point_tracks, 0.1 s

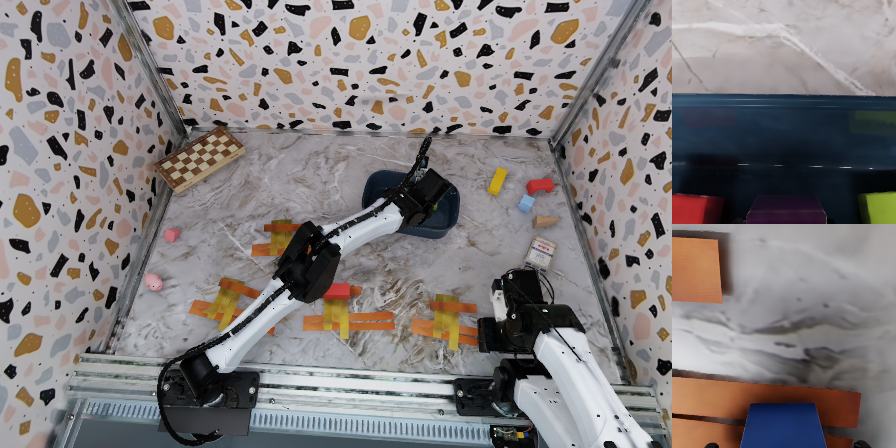R 347 253 860, 4 40 92, 100 2 -5, 57. L 203 -73 1051, 17 -26 95, 98 17 -12, 29. Camera 893, -2 -54 -84
0: (516.2, 332.3, 0.750)
1: (477.3, 339.4, 0.862)
2: (513.1, 340.8, 0.858)
10: (413.2, 206.5, 0.936)
11: (421.4, 198.1, 1.048)
12: (403.1, 195.2, 1.054)

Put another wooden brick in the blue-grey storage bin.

0: (515.6, 331.1, 0.752)
1: (477.0, 338.1, 0.865)
2: (512.3, 339.6, 0.861)
10: (411.8, 207.9, 0.947)
11: (418.4, 200.5, 1.059)
12: (404.3, 197.9, 1.064)
